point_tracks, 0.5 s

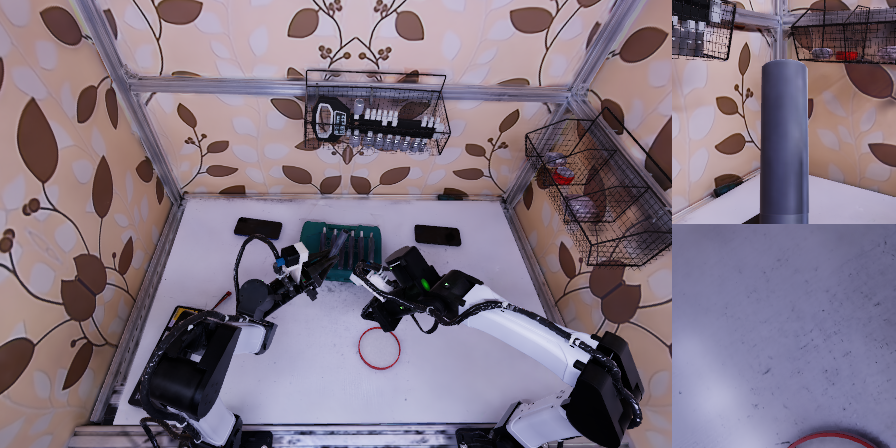R 71 204 809, -61 39 69, 53 -45 72, 3. L -13 73 786, 82 -56 15, 54 65 -53, 13. Camera 909, 3 -63 -77
0: (406.0, 300.6, 0.726)
1: (364.6, 316.3, 0.801)
2: (369.3, 309.9, 0.818)
10: (285.0, 288.3, 0.768)
11: (334.3, 262.0, 0.778)
12: (326.4, 251.6, 0.795)

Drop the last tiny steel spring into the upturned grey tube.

0: (417.5, 277.4, 0.697)
1: (360.0, 278.2, 0.745)
2: (363.2, 272.8, 0.761)
10: (285.1, 288.3, 0.768)
11: (332.8, 260.0, 0.781)
12: (327.9, 253.5, 0.792)
